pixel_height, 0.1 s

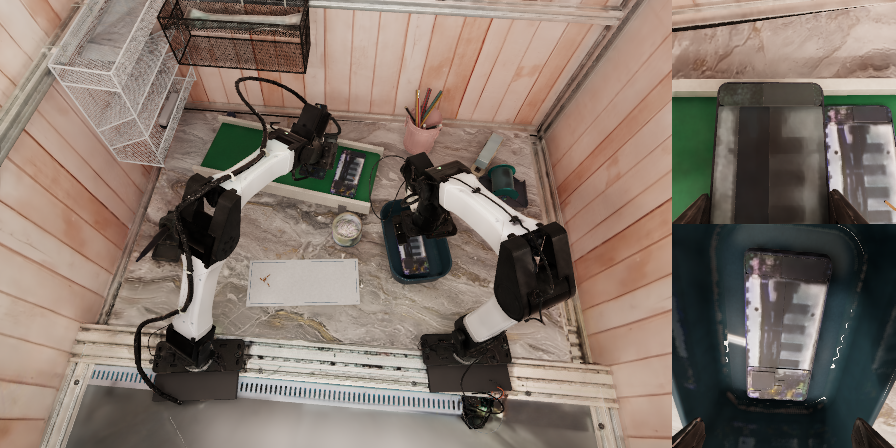R 203 844 403, 1 100 -2, 98 0 18, 90. L -45 831 647, 16 80 57, 96 -1 -26, 70. Camera 942, 0 89 46, 100 0 0

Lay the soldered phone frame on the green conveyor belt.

R419238099500500500501 L318160083498499502487
